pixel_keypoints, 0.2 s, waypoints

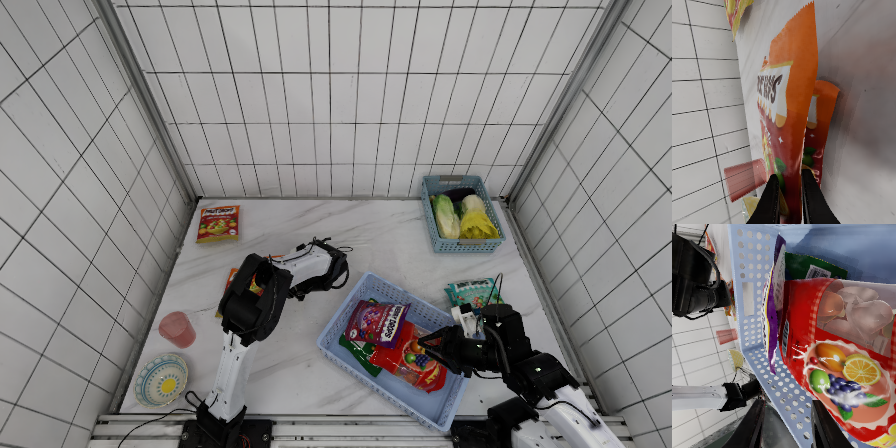R 206 277 767, -72 12 68, 53 72 44, 36. L -177 165 941, -80 15 58, 54 61 58, 12. Camera 890, 0 -65 -76

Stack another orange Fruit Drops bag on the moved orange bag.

R644694499584671498596694502 L467591507434596495430590503
